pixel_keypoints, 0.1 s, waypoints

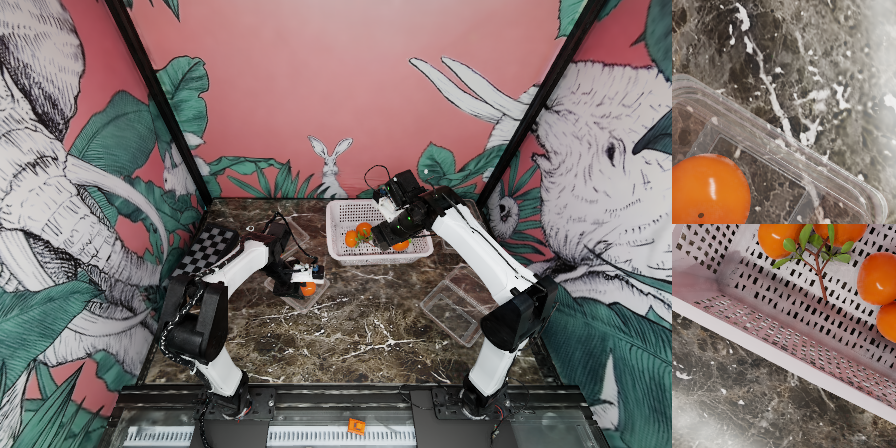R 145 36 801, -22 32 92, 87 -37 33, 81. L -103 198 857, 44 61 66, -7 75 -66, 39. Camera 882, 1 -64 -77

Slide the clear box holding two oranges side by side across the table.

R570499501538529503565510499 L431561499455607495460576500
